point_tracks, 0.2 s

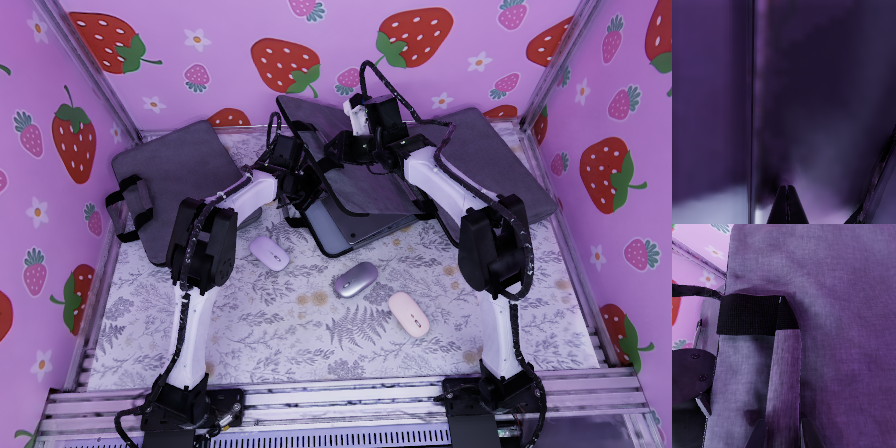R -9 -172 930, -69 -12 71, 72 -1 70, 20. L -34 -81 1058, 54 9 83, 62 -71 -33, 0. Camera 910, -2 -49 -87
0: (371.7, 148.3, 0.845)
1: (326.0, 148.2, 0.917)
2: (338.5, 150.3, 0.944)
10: (294.3, 185.0, 0.958)
11: (325.5, 190.1, 1.054)
12: (320.8, 195.7, 1.061)

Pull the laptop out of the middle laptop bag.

0: (371.4, 148.0, 0.845)
1: (328.0, 149.2, 0.922)
2: (334.2, 150.2, 0.936)
10: (292.3, 176.2, 0.923)
11: (325.5, 181.3, 1.018)
12: (320.7, 187.1, 1.025)
